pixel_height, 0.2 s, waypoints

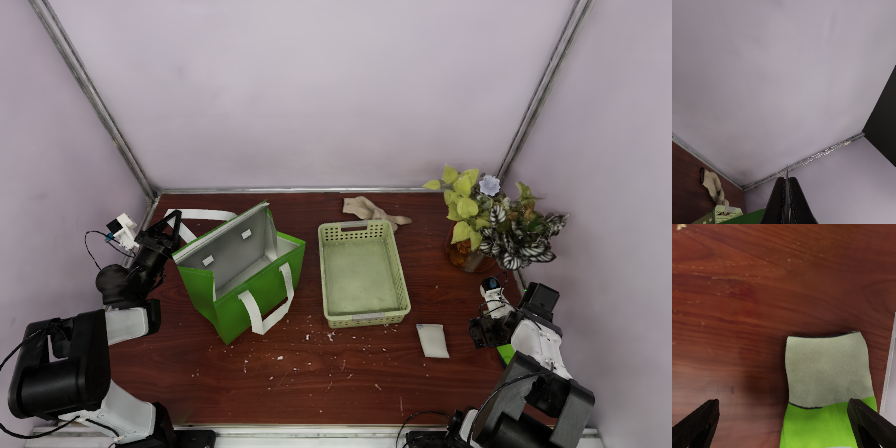R 379 840 362, 7 89 45, 97 -17 17, 92. L -362 607 519, 37 -31 87, 14 -91 -38, 3. Camera 885, -1 77 63, 100 1 0

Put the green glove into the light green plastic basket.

R490327040501499504501 L175216273501500505497
